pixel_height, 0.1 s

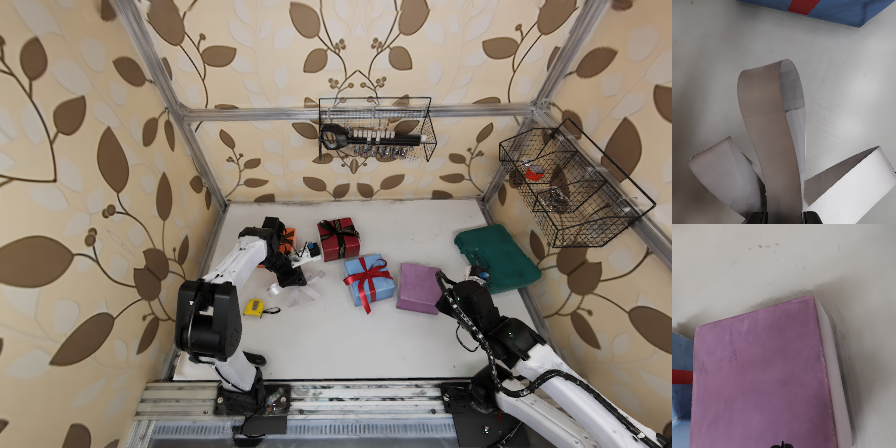R 296 737 346, -5 64 76, 88 38 -27, 0. L -122 770 410, 48 88 0, 37 -20 -91, 18. Camera 885, -2 77 63, 100 2 0

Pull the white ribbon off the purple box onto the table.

L300281088503505494496
